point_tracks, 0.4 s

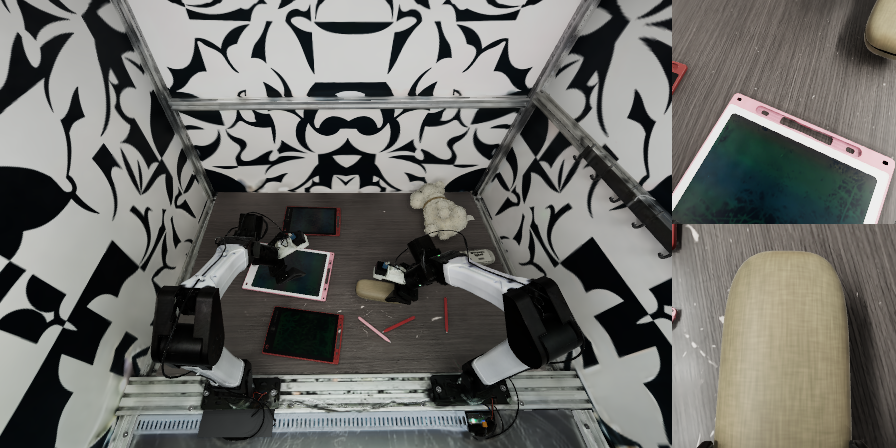R 169 207 891, -54 46 70, 18 -75 63, 62. L -119 112 875, 68 21 70, 30 79 -53, 91. Camera 887, 1 -62 -78
0: (418.1, 277.2, 0.807)
1: (389.0, 302.0, 0.865)
2: (390.5, 278.4, 0.918)
10: (264.2, 255.2, 0.790)
11: (301.8, 276.5, 0.845)
12: (293.6, 245.5, 0.904)

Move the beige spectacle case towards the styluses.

0: (418.7, 275.3, 0.797)
1: (388.1, 298.1, 0.858)
2: (389.3, 277.3, 0.902)
10: (284.7, 252.9, 0.821)
11: (317.8, 284.3, 0.821)
12: (325.1, 252.0, 0.886)
